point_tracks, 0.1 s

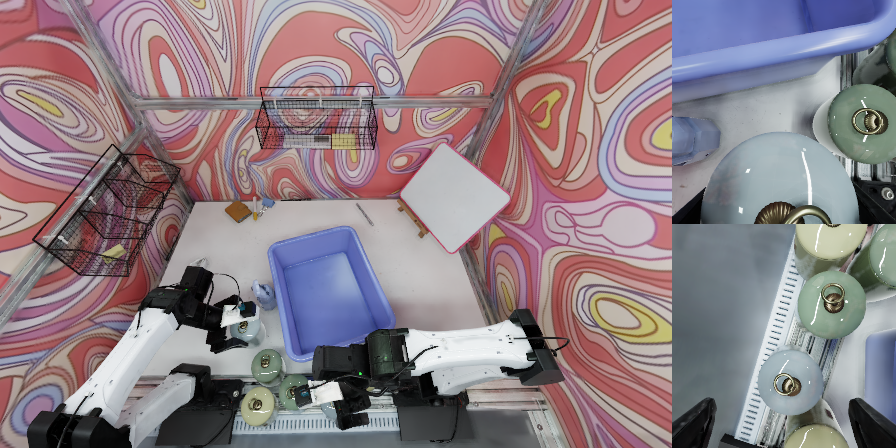R -3 387 614, -36 72 60, -30 -69 65, 93. L -246 282 745, 57 48 67, 10 77 -64, 80. Camera 881, -1 -64 -77
0: (356.1, 376.3, 0.542)
1: (342.6, 426.9, 0.577)
2: (327.3, 370.8, 0.651)
10: (205.8, 316.7, 0.665)
11: (243.0, 347.3, 0.714)
12: (247.1, 310.2, 0.777)

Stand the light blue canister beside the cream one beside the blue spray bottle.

10: (206.9, 317.5, 0.670)
11: (244.2, 343.1, 0.726)
12: (247.2, 315.0, 0.774)
